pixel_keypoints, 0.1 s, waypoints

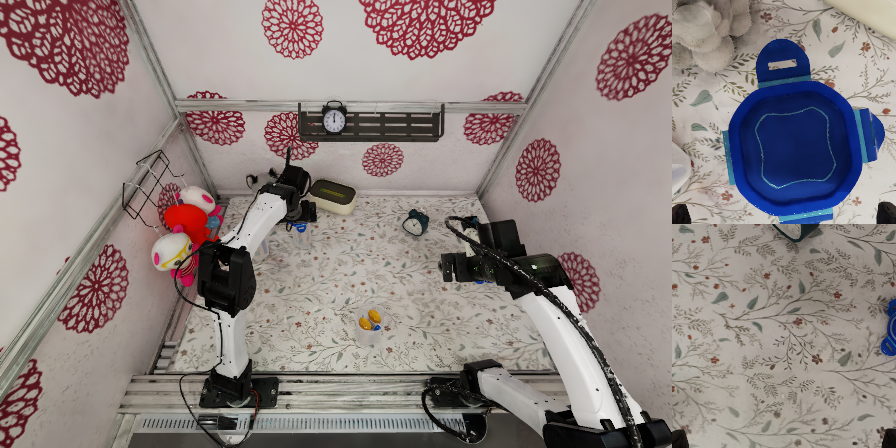R 319 104 718, -5 9 100, 100 -7 5, 92. L -135 -21 927, -4 19 98, 100 -7 6, 93. Camera 879, 0 -64 -77

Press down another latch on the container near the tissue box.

R650565500600563500645558500 L464472500478480510443495482
